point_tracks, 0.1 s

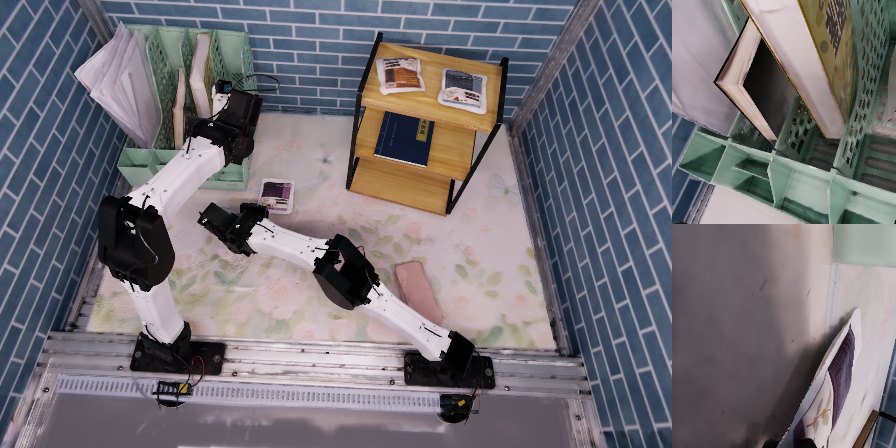R -196 -34 1083, 13 -40 91, 11 -91 -41, 8. L -291 -217 945, -54 -32 78, 83 -6 56, 88. Camera 959, 3 -48 -87
0: (247.8, 229.8, 0.974)
1: (262.6, 216.3, 1.089)
2: (263.0, 206.5, 1.077)
10: (228.4, 139.0, 0.852)
11: (233.5, 132.2, 0.975)
12: (187.1, 129.1, 0.915)

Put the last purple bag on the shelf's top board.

0: (247.9, 224.0, 0.944)
1: (260.6, 210.4, 1.059)
2: (261.2, 203.2, 1.051)
10: (228.5, 139.0, 0.852)
11: (233.7, 132.2, 0.975)
12: (187.0, 129.1, 0.915)
